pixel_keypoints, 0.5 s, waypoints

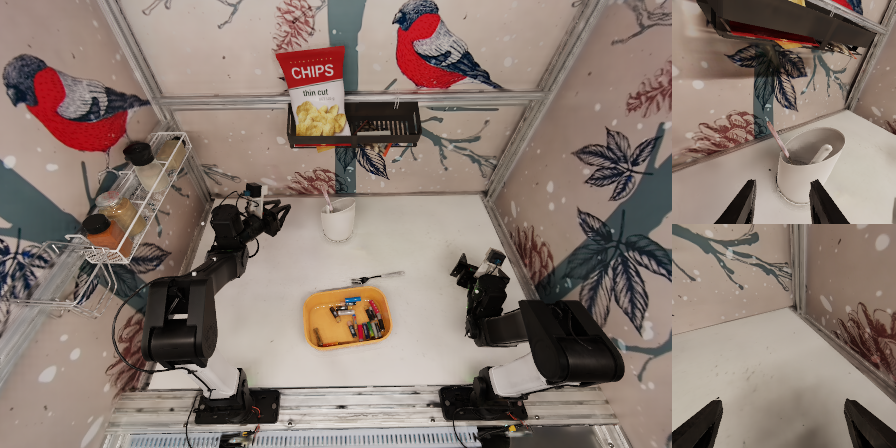R 424 115 864, 36 -58 74, 92 33 -19, 86. L -157 -53 842, 61 -54 58, 79 35 -50, 36. Camera 858, -1 -63 -77

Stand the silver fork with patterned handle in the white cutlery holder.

R642603500 L387560394416523464394521437
